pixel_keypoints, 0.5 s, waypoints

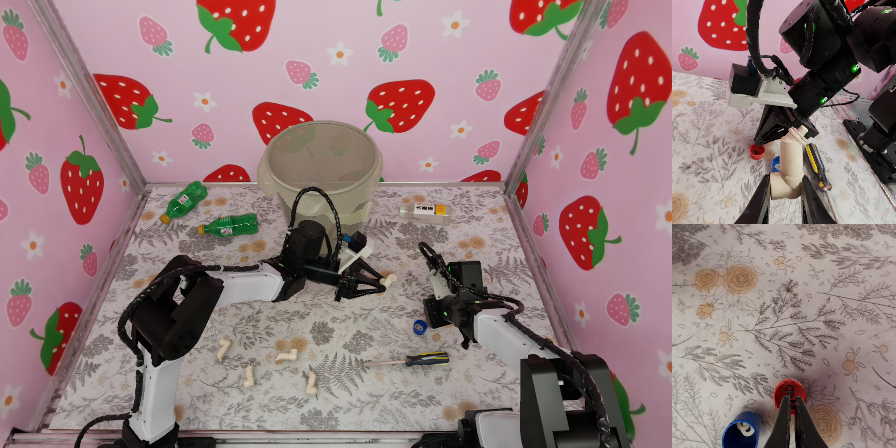R 231 191 918, -14 12 98, 96 -22 16, 6. L 93 129 840, 97 24 3, -12 58 -80, 23. Camera 875, -1 -64 -76

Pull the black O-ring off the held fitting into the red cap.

R619630506593624506601621504 L489569500542597505543581495
